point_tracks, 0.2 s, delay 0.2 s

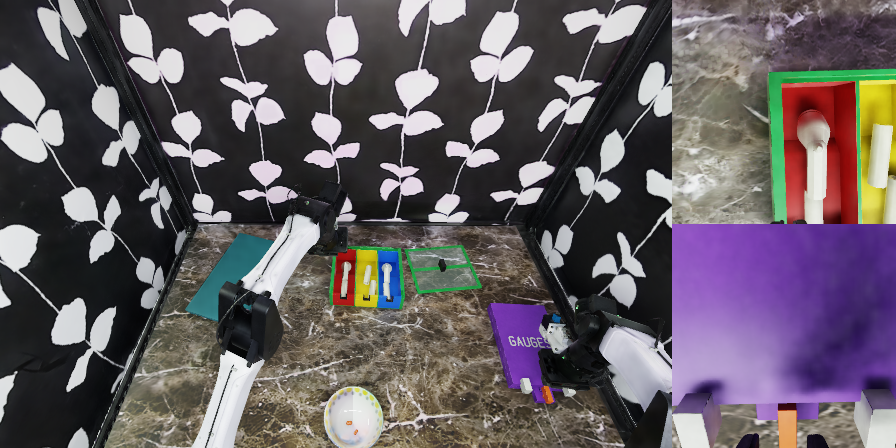R 468 340 731, 3 66 75, 99 6 -9, 23. L -10 71 905, 14 38 91, 99 -1 -15, 5. Camera 836, -1 -70 -72
0: (579.8, 361.0, 0.641)
1: (541.0, 379.5, 0.733)
2: (562.1, 381.5, 0.729)
10: (324.3, 234.6, 0.795)
11: (336.7, 250.4, 0.903)
12: (327.7, 250.3, 0.906)

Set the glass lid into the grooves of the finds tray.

0: (535.2, 314.1, 0.692)
1: (499.4, 324.1, 0.800)
2: (518.3, 325.0, 0.799)
10: (324.2, 234.5, 0.795)
11: (336.7, 250.3, 0.903)
12: (327.7, 250.3, 0.906)
